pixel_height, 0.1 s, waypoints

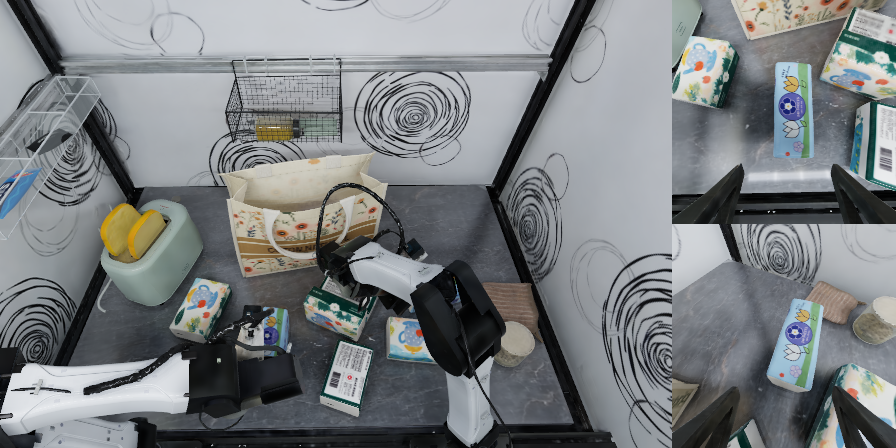R 167 753 463, 72 57 39, 48 0 -88, 84. L -144 732 269, 0 82 57, 100 2 -2, 83. Camera 879, 0 77 64, 100 -1 0

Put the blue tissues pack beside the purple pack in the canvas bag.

R408281126499500501501 L267365107499501499501
